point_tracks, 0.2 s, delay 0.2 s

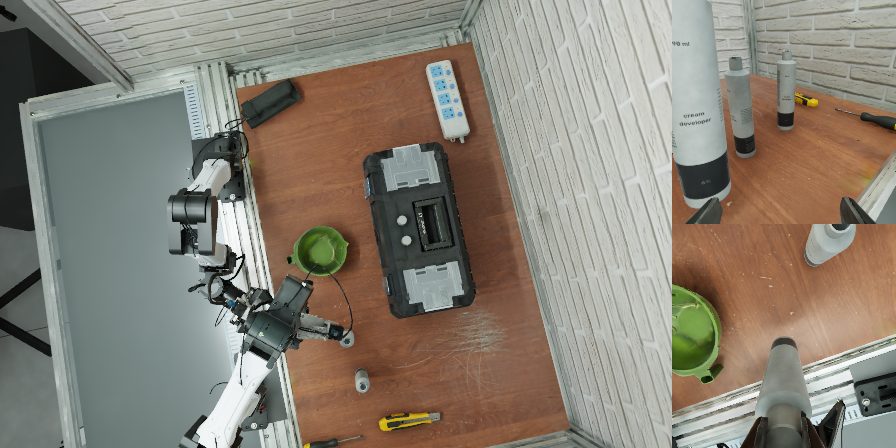R -85 213 1087, 17 11 98, -20 98 -8, 20. L -162 247 1214, 86 51 -7, -52 85 -11, 70. Camera 1332, -1 -13 -99
0: (283.4, 323.8, 0.969)
1: (299.8, 310.0, 1.088)
2: (296.2, 327.6, 1.085)
10: (231.2, 297.2, 1.223)
11: (261.8, 337.8, 1.209)
12: (280.9, 306.6, 1.219)

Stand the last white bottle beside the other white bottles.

0: (290.5, 340.7, 0.984)
1: (307.8, 334.8, 1.100)
2: (303.6, 342.7, 1.099)
10: (231.3, 297.2, 1.223)
11: (261.9, 337.8, 1.209)
12: (280.9, 306.7, 1.219)
